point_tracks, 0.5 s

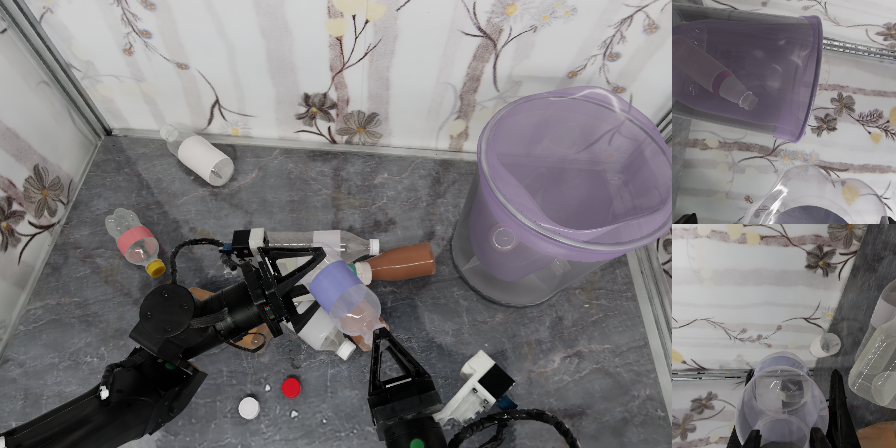R 53 137 490, -24 -77 59, 11 58 81, 23. L -22 66 566, 90 -40 17, -12 -60 -79, 82. Camera 751, -1 -49 -87
0: (420.0, 459.3, 0.419)
1: (382.0, 337.1, 0.472)
2: (382.9, 350.4, 0.507)
10: (233.7, 313.6, 0.546)
11: (313.4, 252.7, 0.525)
12: (325.0, 292.3, 0.606)

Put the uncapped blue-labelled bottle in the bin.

0: (475.8, 425.7, 0.408)
1: (421.3, 321.1, 0.490)
2: (426.7, 328.8, 0.503)
10: (184.6, 335.6, 0.565)
11: (275.3, 291.0, 0.599)
12: (264.2, 338.6, 0.656)
